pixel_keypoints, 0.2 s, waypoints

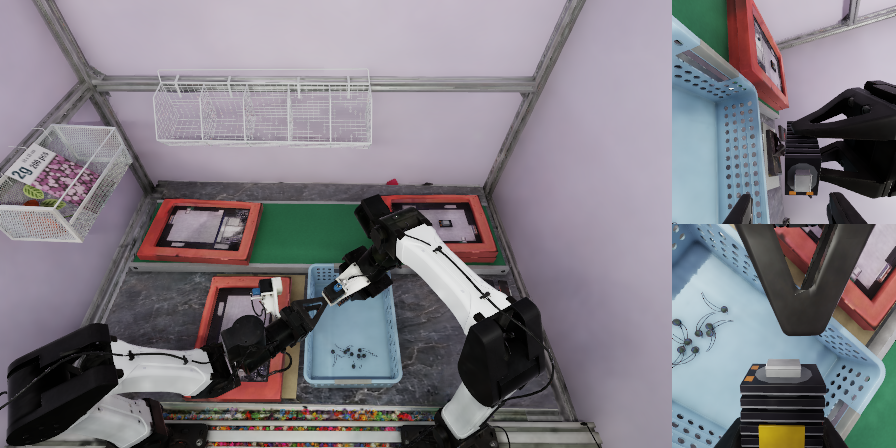R 29 144 782, -44 59 68, -60 -75 28, 36. L -35 177 761, 75 -43 51, 28 -50 -82, 45. Camera 873, 1 -63 -78

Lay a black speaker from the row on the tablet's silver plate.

R541555500519609502507585498 L439673500489616490482631499
